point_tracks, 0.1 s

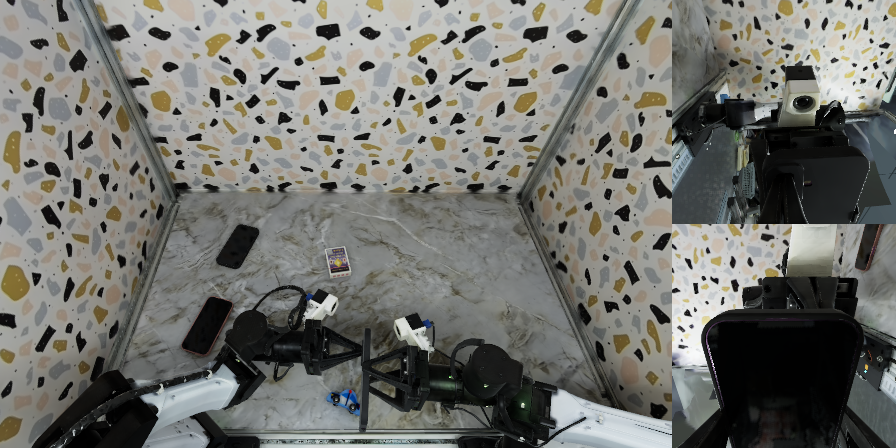R 56 251 618, -99 -7 9, 2 67 75, 74. L 34 227 672, 99 3 -10, -6 -66 -75, 0. Camera 889, 1 -65 -76
0: (444.0, 383.5, 0.607)
1: (371.3, 364.8, 0.583)
2: (368.9, 385.5, 0.653)
10: (289.2, 346.2, 0.684)
11: (354.6, 348.1, 0.664)
12: (354.8, 352.6, 0.679)

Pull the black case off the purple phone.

0: (443.0, 383.0, 0.606)
1: (369.9, 367.5, 0.588)
2: (367.9, 384.0, 0.644)
10: (290.6, 346.4, 0.684)
11: (356.0, 349.1, 0.663)
12: (356.2, 353.6, 0.678)
